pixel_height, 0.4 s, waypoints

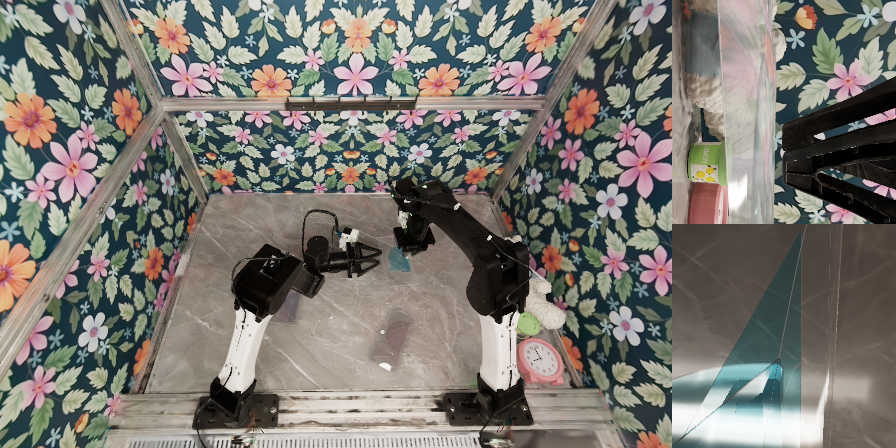R 209 762 498, 1 100 0, 99 -1 12, 21. L 115 771 488, 99 0 11, 0 -100 1, 51. Camera 902, 0 78 62, 100 1 0

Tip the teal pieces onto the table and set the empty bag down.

R409253141500500500495 L381259120498498502499
